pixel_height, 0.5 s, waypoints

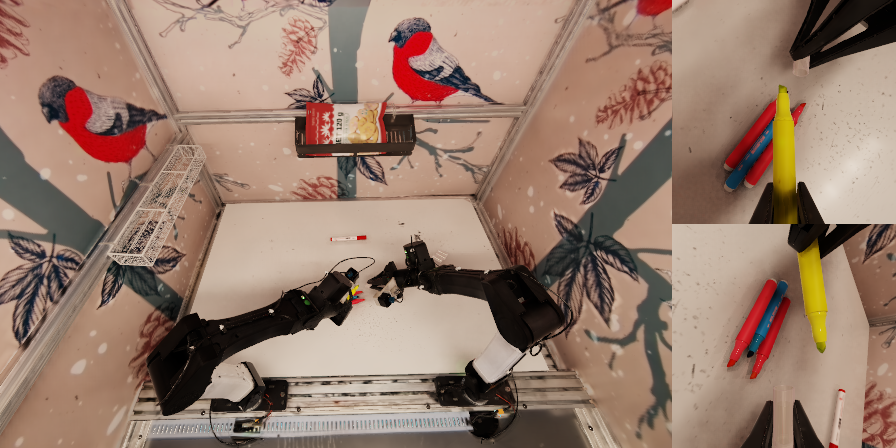R 107 812 416, -82 56 13, -42 -74 53, 14. L 10 785 340, 37 82 44, 76 1 -65, 14. Camera 881, -1 77 64, 100 1 0

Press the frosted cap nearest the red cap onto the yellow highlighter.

R368278091511495505486 L343303094500500500486
